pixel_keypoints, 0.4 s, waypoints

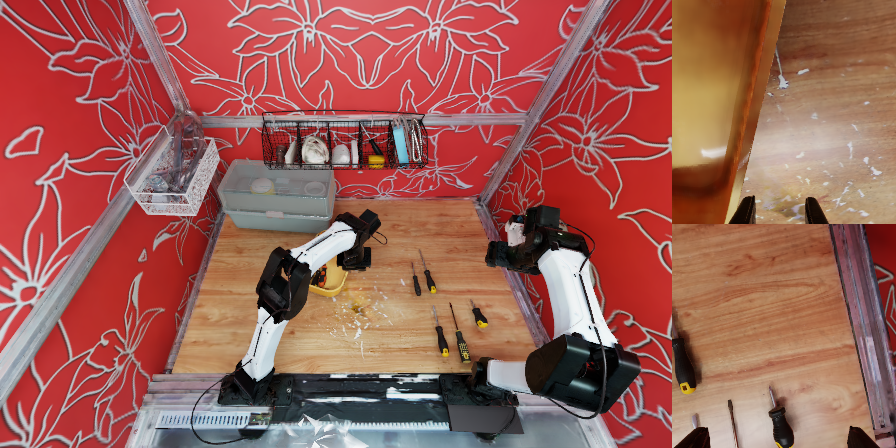R 478 107 783, 12 27 96, 97 18 -17, 70. L 63 151 909, 8 59 80, 99 1 -11, 26. Camera 890, -1 -64 -77

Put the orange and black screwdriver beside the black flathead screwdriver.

R688546500 L494523516503552517486549516
